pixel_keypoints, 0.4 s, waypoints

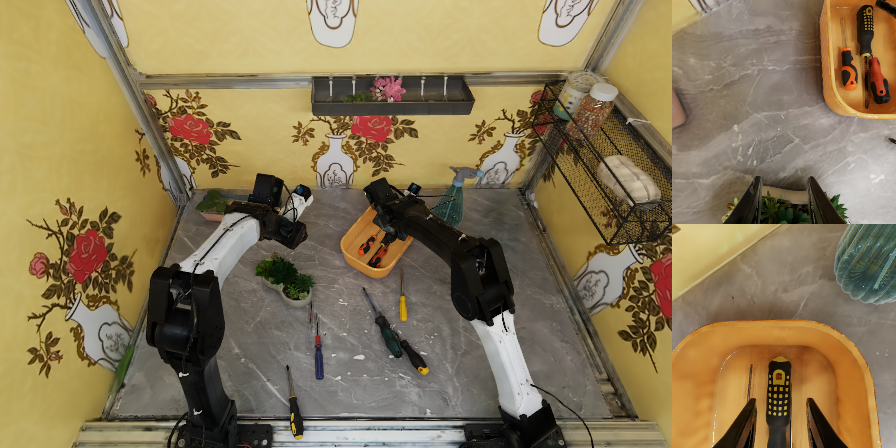R 177 -2 1046, 25 5 97, 82 52 -24, 36. L -97 27 935, 37 18 91, 81 41 -42, 34. Camera 882, -2 -64 -77

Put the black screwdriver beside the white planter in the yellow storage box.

R559485429555487436571500437 L438503501470521502456510499
